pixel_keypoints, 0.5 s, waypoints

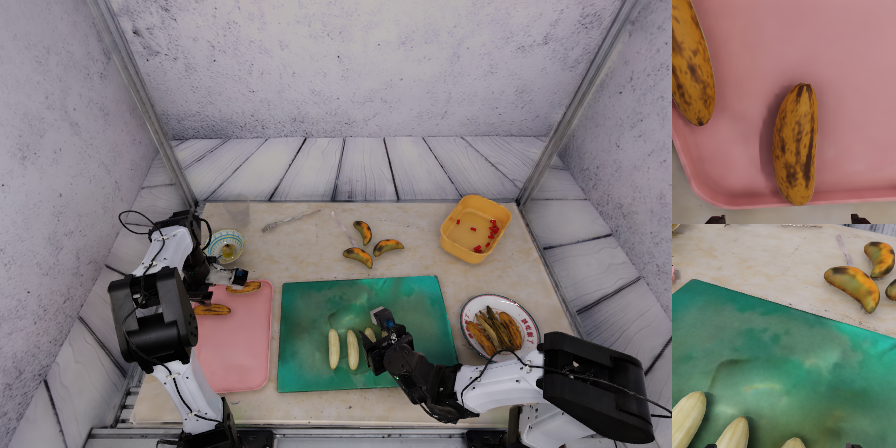R 89 250 825, -40 -37 84, 89 -36 27, 52. L -328 177 902, 0 66 75, -1 75 -66, 51. Camera 888, -1 -66 -75

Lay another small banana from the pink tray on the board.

R565711495525663496549646494 L360563500370624496377584502
